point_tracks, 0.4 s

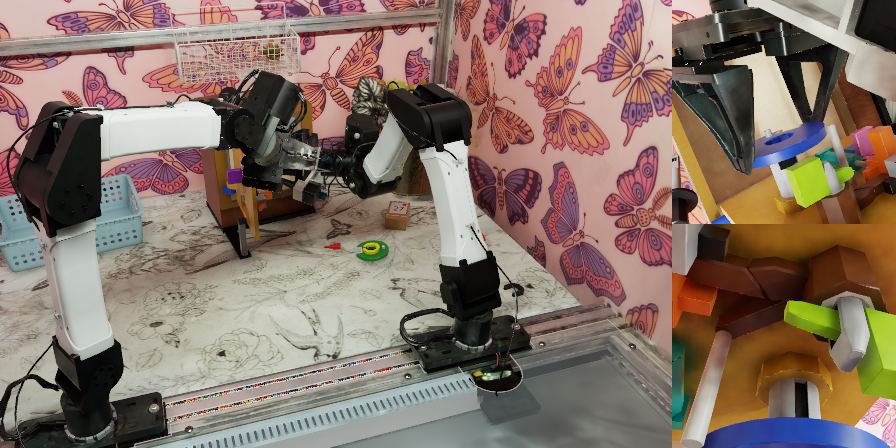R -127 -127 1218, -99 -2 -10, 9 -71 -70, 71. L -114 -121 1093, 2 3 100, -18 98 -2, 82. Camera 715, 0 -86 -51
0: (332.4, 162.4, 1.230)
1: (272.8, 177.9, 1.250)
2: (273.4, 142.5, 1.186)
10: (263.9, 146.6, 0.973)
11: (267.9, 184.6, 1.092)
12: (278.3, 129.1, 1.094)

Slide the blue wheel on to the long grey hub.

0: (332.4, 161.4, 1.230)
1: (273.0, 169.1, 1.236)
2: (273.2, 149.5, 1.200)
10: (263.9, 146.6, 0.973)
11: (268.0, 184.5, 1.092)
12: (278.2, 129.3, 1.094)
